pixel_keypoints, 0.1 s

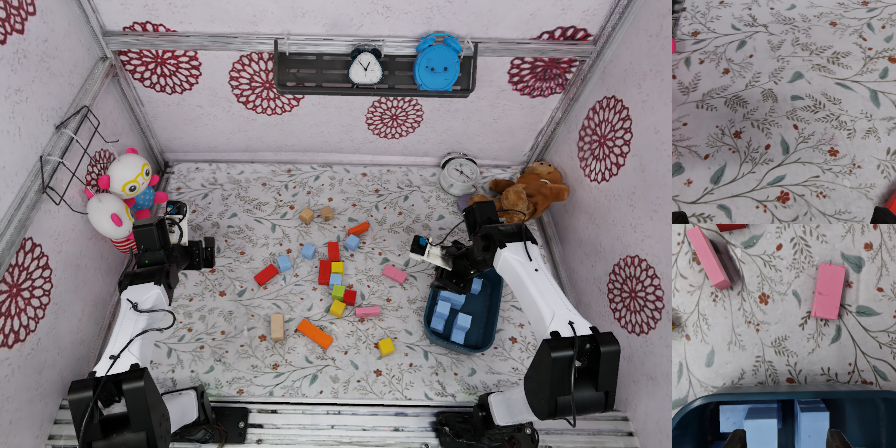R 229 121 927, -36 39 85, 36 -78 51, 40. L -333 45 953, 2 -25 97, 100 2 -1, 89. Camera 981, 1 -57 -82

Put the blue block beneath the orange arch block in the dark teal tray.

R623543517588584517595557513 L336555500382530500333528500
